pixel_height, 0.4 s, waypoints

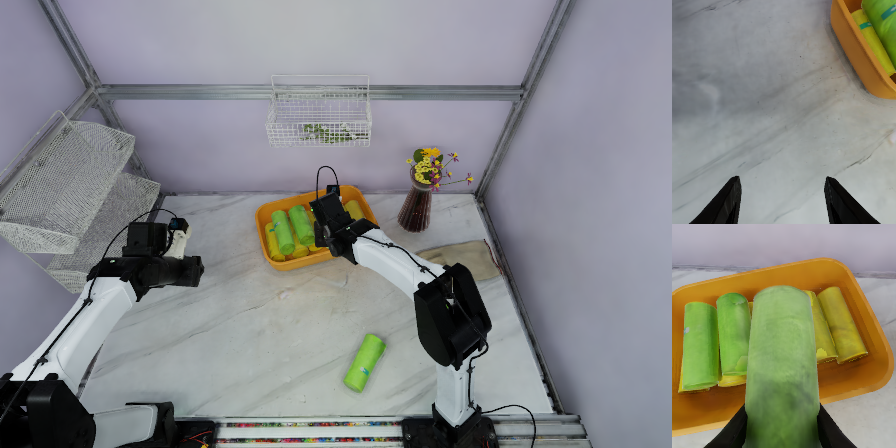R -11 719 572, -11 70 71, 99 5 11, 38. L -356 716 446, 4 83 56, 100 0 -8, 58. Camera 883, 0 77 63, 100 0 0

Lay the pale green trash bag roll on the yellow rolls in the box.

R322213136506475505478 L189269166500500500501
